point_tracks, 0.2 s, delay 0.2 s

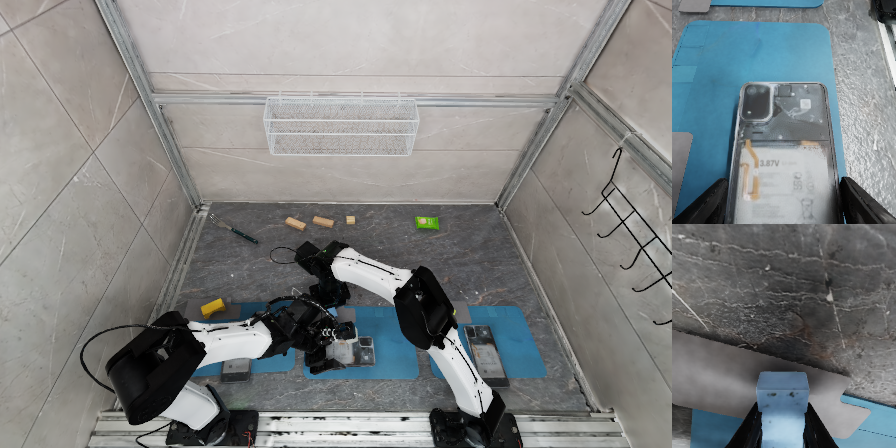R -19 240 934, -2 66 75, 95 -22 22, 28. L 8 329 837, 69 46 55, 3 75 -66, 77. Camera 891, 1 -66 -75
0: (329.7, 285.3, 0.844)
1: (321.6, 308.9, 0.929)
2: (337.5, 304.2, 0.939)
10: (304.8, 338.3, 0.771)
11: (339.9, 370.1, 0.805)
12: (338.6, 332.4, 0.869)

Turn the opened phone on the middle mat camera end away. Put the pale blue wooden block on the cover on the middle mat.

0: (327.6, 287.2, 0.845)
1: (321.6, 310.2, 0.931)
2: (333.9, 306.4, 0.940)
10: (304.8, 338.3, 0.771)
11: (339.8, 365.7, 0.812)
12: (338.7, 336.2, 0.862)
